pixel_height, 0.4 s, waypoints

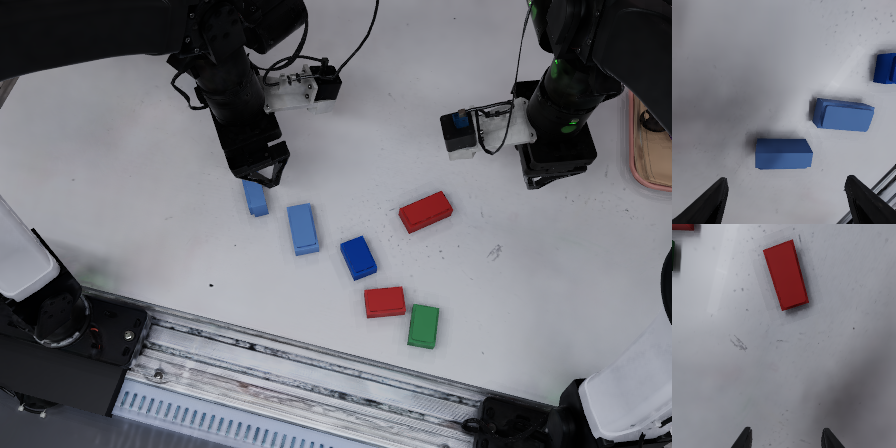R 222 602 349, 0 100 -1, -9 1 100, 47. L -100 625 379, 14 99 -7, 33 -11 -94, 82. Camera 720, -1 91 41, 100 1 0

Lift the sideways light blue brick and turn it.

R530162118500500500501 L248168081508514516500
